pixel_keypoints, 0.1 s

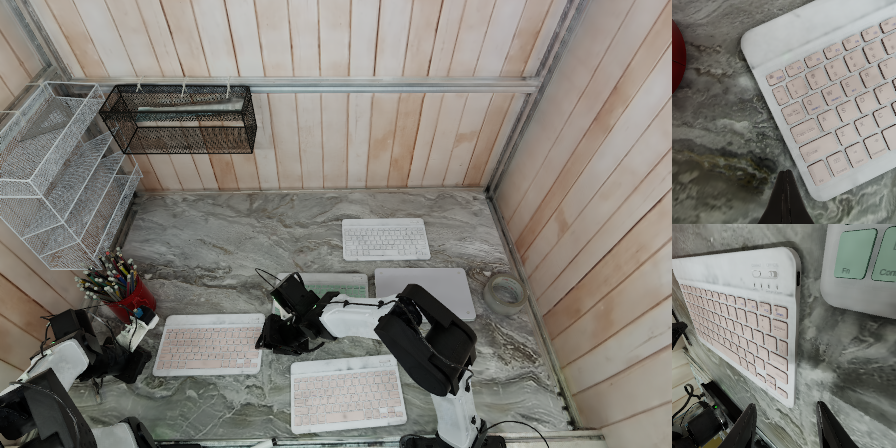R -155 282 887, -64 52 57, 77 39 50, 42. L -433 306 885, 21 28 94, 92 28 -29, 0. Camera 908, 0 -63 -78

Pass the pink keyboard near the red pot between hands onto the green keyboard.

R462654500419676499444686503 L271699501315694502310688503
